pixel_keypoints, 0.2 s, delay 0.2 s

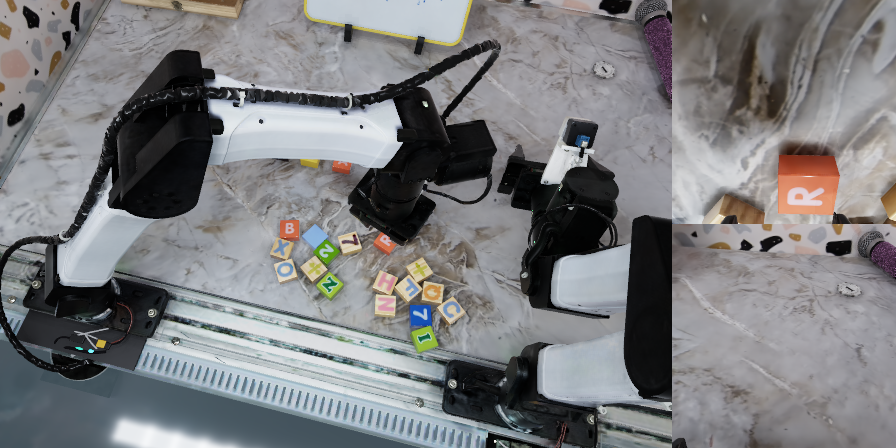R 321 -98 720, 25 -70 67, 97 19 -17, 94. L 71 6 713, -3 42 91, 82 53 -21, 40. Camera 697, 0 -41 -91

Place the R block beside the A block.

R718485500675393500754412500 L562451494570527494534492497
